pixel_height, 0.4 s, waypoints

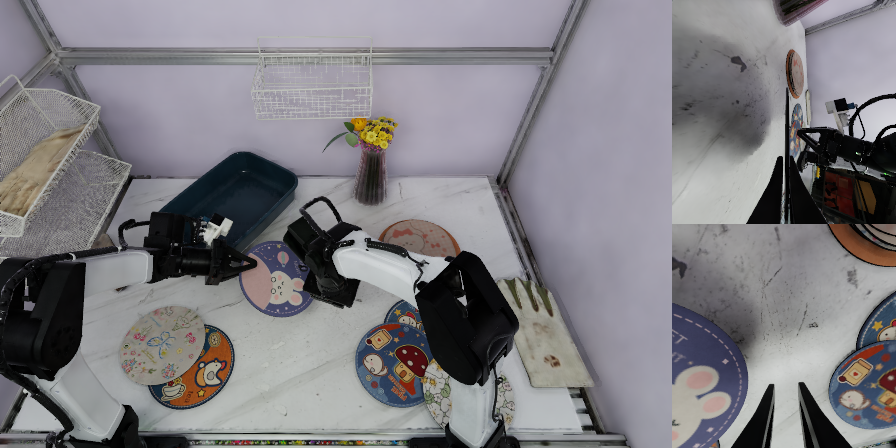R -9 741 421, 3 98 21, 94 5 -34, 22. L -190 706 480, 90 39 20, 42 -90 -13, 2. Camera 824, 0 76 64, 100 0 0

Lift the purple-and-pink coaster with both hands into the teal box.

R334295091501501501501 L250262124500500500498
